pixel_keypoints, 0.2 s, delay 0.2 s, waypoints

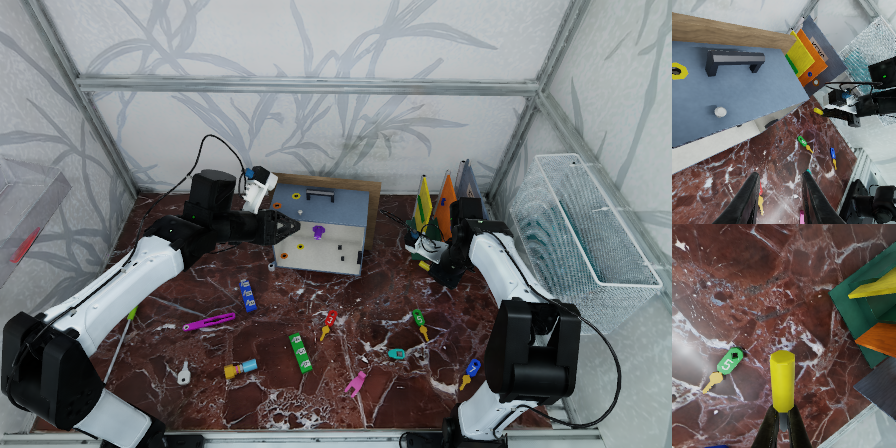R 244 117 913, -10 39 91, 57 -73 38, 5. L -96 4 799, 76 -1 65, 65 7 -76, 31. Camera 902, 2 -65 -76

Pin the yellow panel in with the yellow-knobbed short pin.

R609538461581552474586544469 L431488508490486495479484493
